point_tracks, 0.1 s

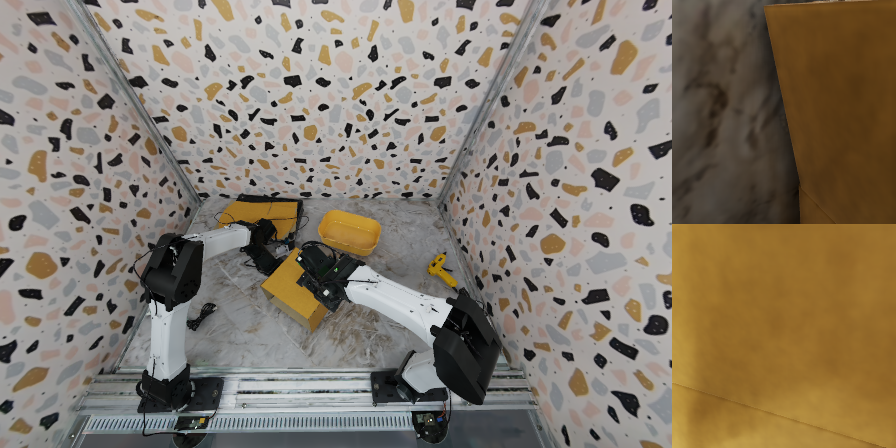R -57 200 700, -29 37 88, 77 63 -2, 81. L -191 200 843, 46 74 49, 69 5 -72, 0. Camera 791, 2 -64 -77
0: (327.3, 284.7, 0.594)
1: (304.2, 279.8, 0.701)
2: (330.1, 301.2, 0.699)
10: (262.7, 257.1, 0.784)
11: (284.6, 279.9, 0.835)
12: (281.7, 278.7, 0.850)

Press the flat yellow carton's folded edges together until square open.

0: (331.0, 285.4, 0.588)
1: (307.1, 280.4, 0.694)
2: (333.0, 301.9, 0.693)
10: (258.9, 253.2, 0.777)
11: (281.3, 276.4, 0.829)
12: (278.5, 275.2, 0.843)
